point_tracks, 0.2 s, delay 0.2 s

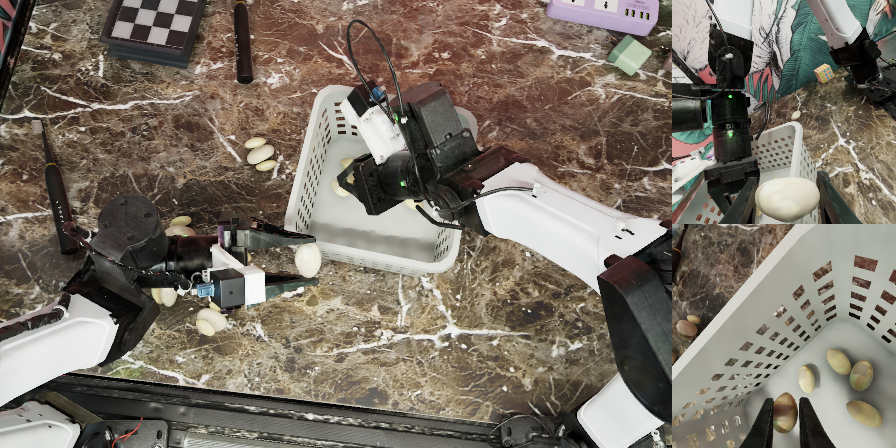R 19 -60 872, -61 -3 79, 73 -40 56, 17. L -37 40 738, 100 -1 7, -1 98 21, 41. Camera 883, -1 -33 -94
0: (416.2, 175.1, 0.777)
1: (340.6, 183.0, 0.861)
2: (361.1, 172.8, 0.882)
10: (191.8, 261.5, 0.729)
11: (302.2, 286.4, 0.744)
12: (302.0, 233.3, 0.731)

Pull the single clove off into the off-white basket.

0: (407.4, 182.6, 0.813)
1: (342.1, 183.6, 0.904)
2: (353.0, 177.9, 0.915)
10: (250.6, 283.8, 0.706)
11: (361.6, 289.7, 0.729)
12: (361.8, 271.6, 0.726)
